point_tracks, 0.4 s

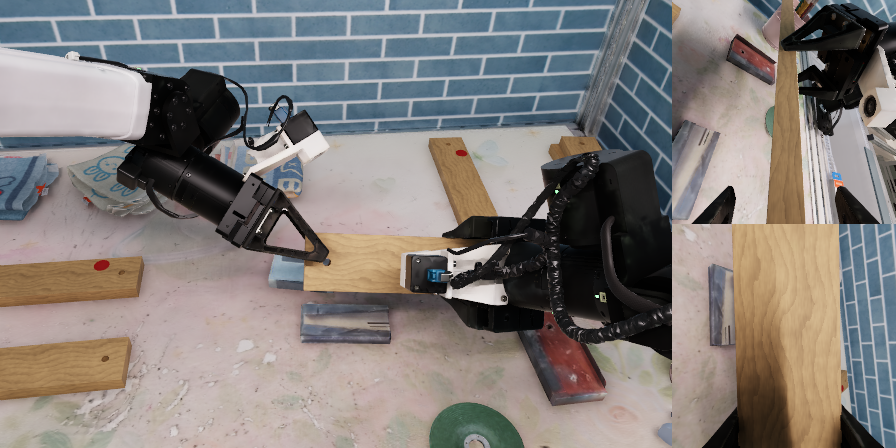R 120 44 577, -50 -1 87, 4 -100 1, 58. L -24 26 569, 85 51 7, 10 -4 -99, 66. Camera 561, 3 -75 -66
0: (551.2, 278.0, 0.473)
1: (452.2, 304.9, 0.576)
2: (455.1, 228.6, 0.577)
10: (209.0, 188.2, 0.560)
11: (315.5, 250.4, 0.526)
12: (310.2, 249.6, 0.612)

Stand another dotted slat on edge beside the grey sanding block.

0: (551.2, 277.9, 0.473)
1: (452.9, 285.1, 0.576)
2: (454.3, 248.3, 0.577)
10: (222.2, 189.3, 0.560)
11: (330.1, 252.1, 0.529)
12: (322.4, 248.5, 0.614)
